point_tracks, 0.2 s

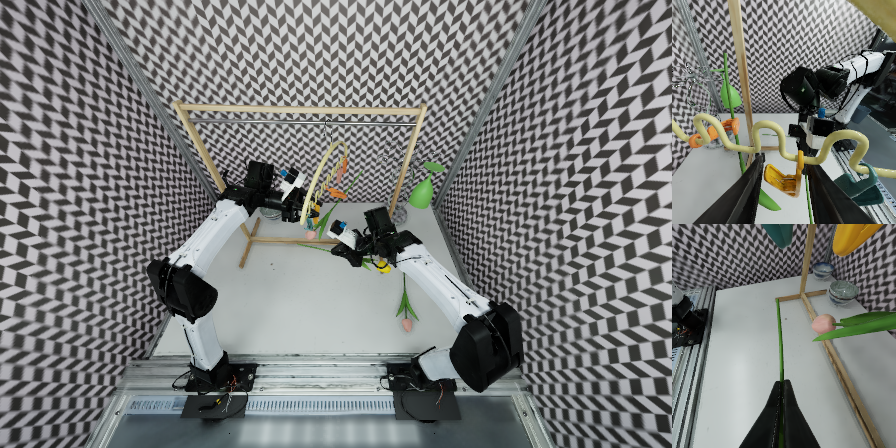R -3 89 666, -80 22 56, 24 -73 64, 4. L -58 -45 611, 98 20 3, -12 70 -71, 47. Camera 795, -1 -63 -77
0: (368.2, 245.7, 0.599)
1: (334.1, 254.7, 0.658)
2: (335.9, 248.7, 0.673)
10: (276.0, 200.4, 0.608)
11: (314.0, 216.3, 0.588)
12: (318.3, 201.7, 0.635)

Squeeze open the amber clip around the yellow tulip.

0: (367.1, 225.3, 0.580)
1: (332.7, 237.0, 0.641)
2: (334.0, 231.8, 0.653)
10: (276.4, 200.8, 0.612)
11: (314.2, 216.0, 0.593)
12: (318.2, 202.6, 0.637)
